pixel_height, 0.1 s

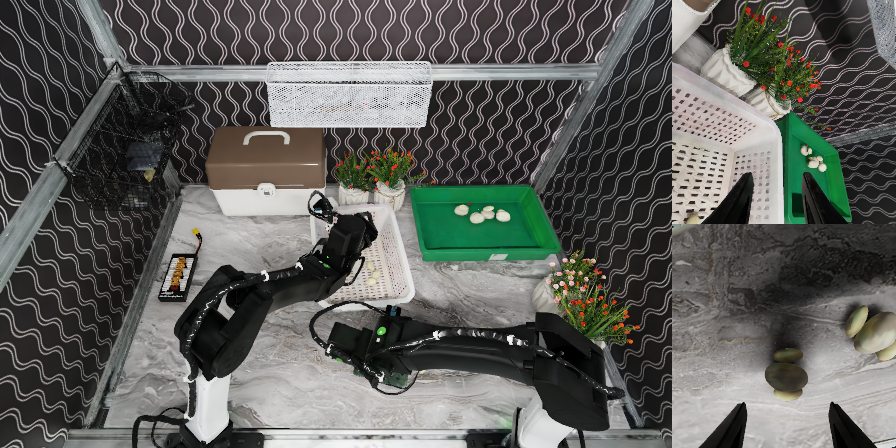R 93 821 275, 8 97 24, 96 -1 -27, 59. L 62 714 592, 32 31 90, 61 -79 5, 37. Camera 884, 0 78 63, 100 0 0

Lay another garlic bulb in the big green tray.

R381368034500502500501 L363221171500500500501
